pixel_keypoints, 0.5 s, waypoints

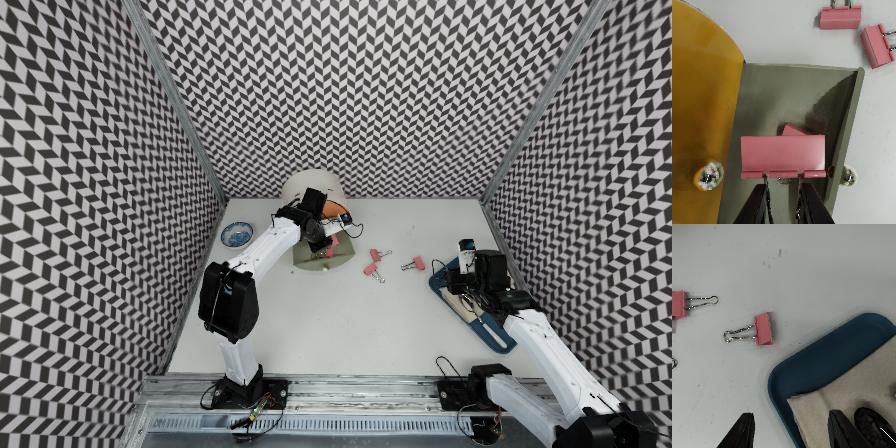R 352 146 813, -5 -10 99, 100 -7 5, 46. L -34 51 885, 29 26 92, 39 85 -36, 20. Camera 880, -1 -63 -78

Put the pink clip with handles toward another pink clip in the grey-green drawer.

R640592500608574500627571500 L478501522493526514491516510
